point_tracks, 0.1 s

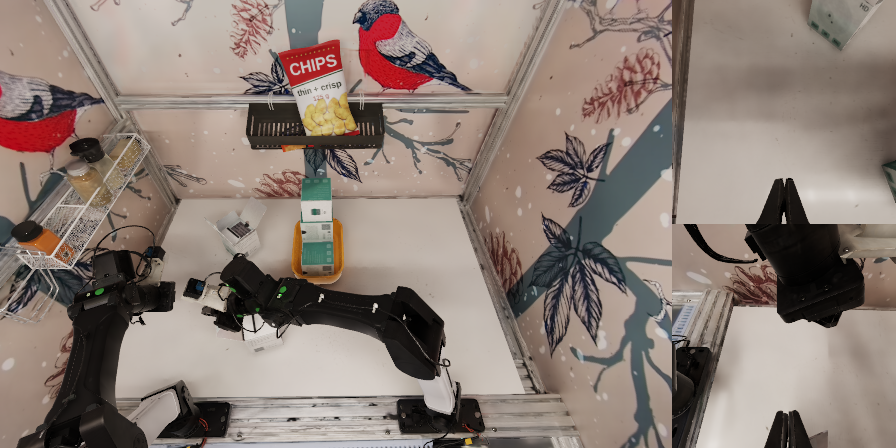R -296 200 702, -86 28 43, 4 -80 60, 0. L -425 179 779, -1 15 99, 100 -1 1, 0. Camera 874, 0 -64 -76
0: (245.7, 302.2, 0.651)
1: (206.2, 315.2, 0.696)
2: (208.7, 306.7, 0.708)
10: (140.0, 298.4, 0.661)
11: (173.3, 294.2, 0.779)
12: (165.4, 294.3, 0.779)

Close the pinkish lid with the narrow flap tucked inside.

0: (265.5, 295.0, 0.634)
1: (224.2, 308.1, 0.682)
2: (226.7, 299.7, 0.694)
10: (140.1, 298.5, 0.661)
11: (173.4, 294.2, 0.779)
12: (165.5, 294.3, 0.779)
